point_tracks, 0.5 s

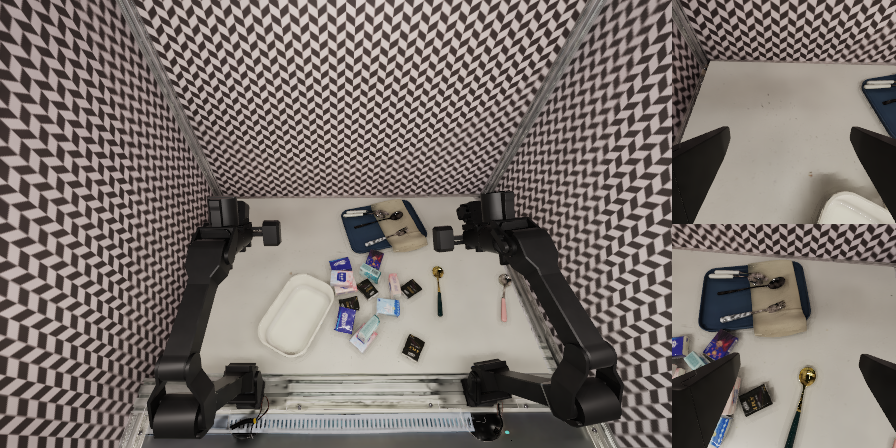R 325 27 745, -9 -5 99, 99 -9 9, 86. L -230 11 749, 0 -20 98, 100 -2 -1, 86. Camera 878, -1 -63 -78
0: (483.8, 238.5, 0.626)
1: (437.2, 235.9, 0.740)
2: (474.5, 232.2, 0.750)
10: (235.4, 239.2, 0.631)
11: (270.8, 227.7, 0.748)
12: (231.9, 228.5, 0.749)

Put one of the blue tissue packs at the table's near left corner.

0: (453.2, 254.1, 0.595)
1: (410.3, 272.0, 0.693)
2: (444.5, 257.0, 0.720)
